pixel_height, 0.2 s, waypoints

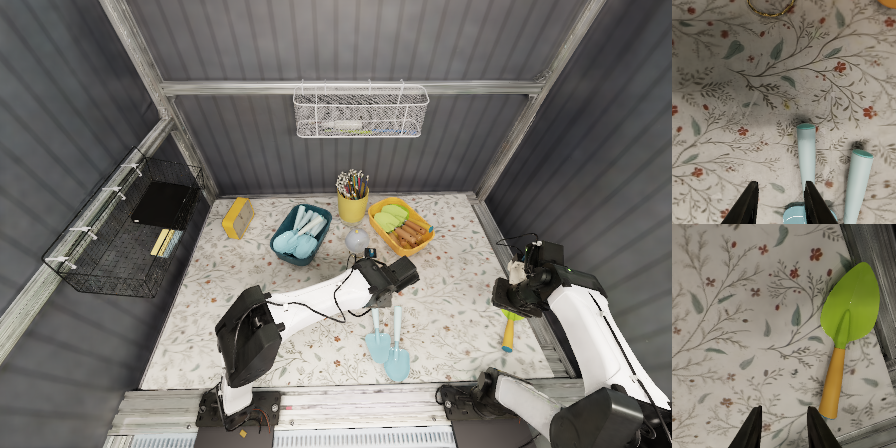R 444 674 271, 10 97 24, 91 1 -41, 35. L 84 690 302, 1 92 39, 100 1 -4, 35. Camera 799, -1 78 63, 100 1 0

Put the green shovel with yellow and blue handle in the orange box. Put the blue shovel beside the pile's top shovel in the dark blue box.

R513314120501506499499 L373303118504490500501
